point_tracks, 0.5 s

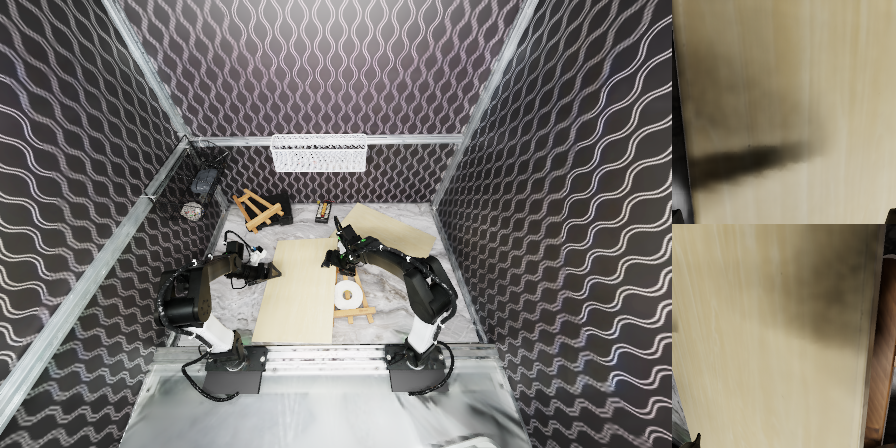R -13 179 900, -52 46 72, 85 40 35, 83. L -272 220 940, 60 32 74, 80 -34 -49, 93. Camera 911, 0 -63 -78
0: (349.6, 258.1, 0.813)
1: (321.7, 264.4, 0.882)
2: (343.6, 272.8, 0.918)
10: (245.6, 271.8, 0.852)
11: (280.2, 273.3, 0.912)
12: (262.5, 279.5, 0.968)

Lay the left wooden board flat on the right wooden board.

0: (355.5, 259.7, 0.840)
1: (325.3, 262.9, 0.894)
2: (343.0, 271.6, 0.942)
10: (245.9, 272.7, 0.852)
11: (281.0, 274.0, 0.905)
12: (264.6, 280.7, 0.965)
